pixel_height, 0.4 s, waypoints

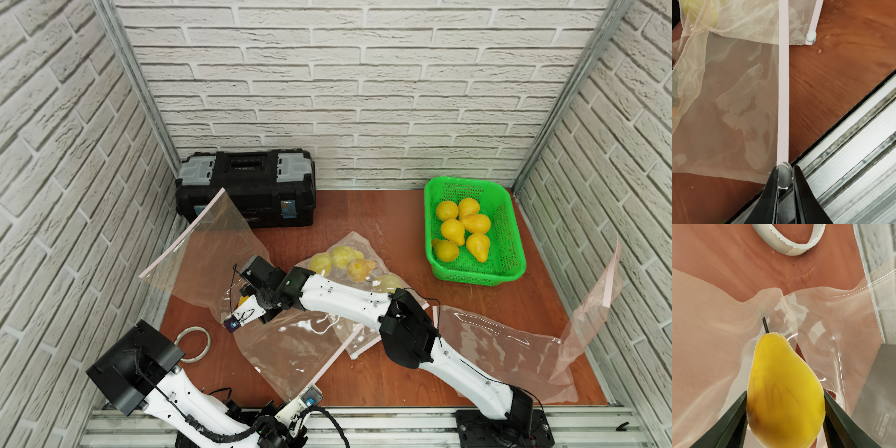R -218 840 413, -55 80 23, -56 -56 60, 58. L -91 831 162, 23 72 65, 73 32 -61, 12. Camera 883, 0 78 63, 100 0 0

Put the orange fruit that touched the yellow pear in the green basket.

R253303041500500500487 L293407052500500500497
